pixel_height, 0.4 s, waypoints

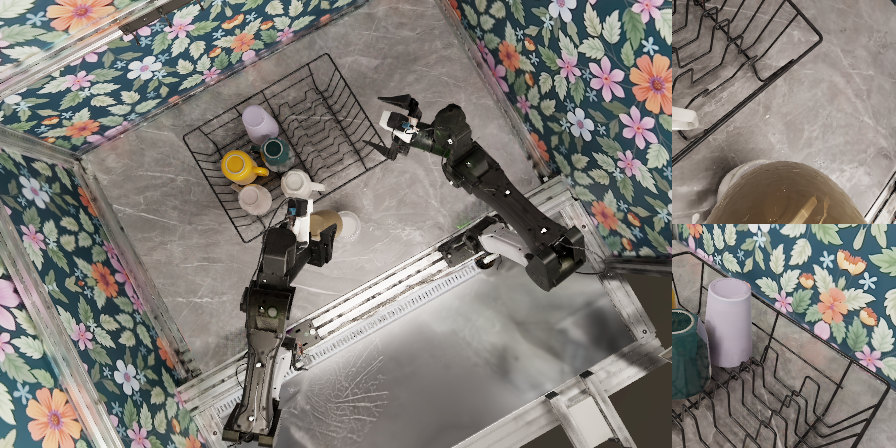R 88 946 282, -88 28 37, 33 -19 93, 95. L -39 927 47, 44 67 60, 90 -36 -25, 67. Camera 1216, 0 100 5, 100 0 0

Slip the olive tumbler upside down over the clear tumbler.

R403120271473531484501 L329239259498520539459
